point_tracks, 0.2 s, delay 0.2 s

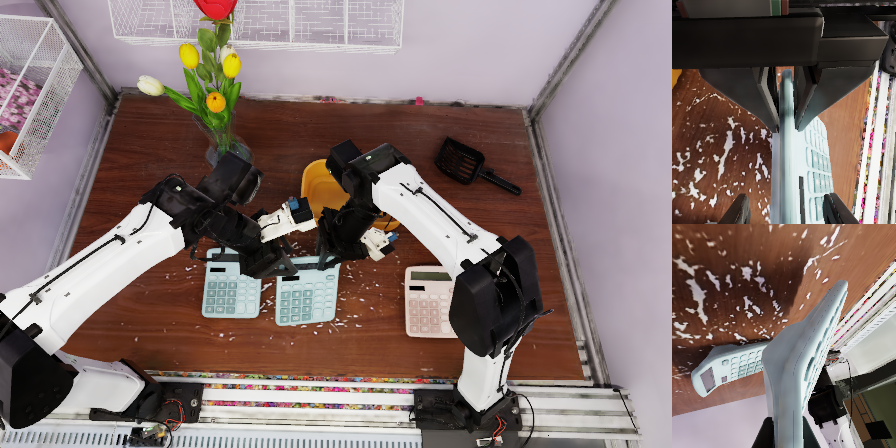R -26 70 739, -50 67 54, 26 72 -65, 14. L -86 64 711, 59 43 68, 22 72 -65, 45. Camera 840, 2 -44 -90
0: (356.0, 217.6, 0.674)
1: (319.8, 254.6, 0.750)
2: (324.2, 269.0, 0.728)
10: (236.8, 231.6, 0.629)
11: (290.6, 274.3, 0.689)
12: (285.4, 245.9, 0.732)

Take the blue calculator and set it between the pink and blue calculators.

0: (356.0, 217.6, 0.674)
1: (320.7, 257.5, 0.745)
2: (323.2, 265.9, 0.732)
10: (237.3, 234.9, 0.635)
11: (289.7, 275.7, 0.698)
12: (285.1, 250.9, 0.736)
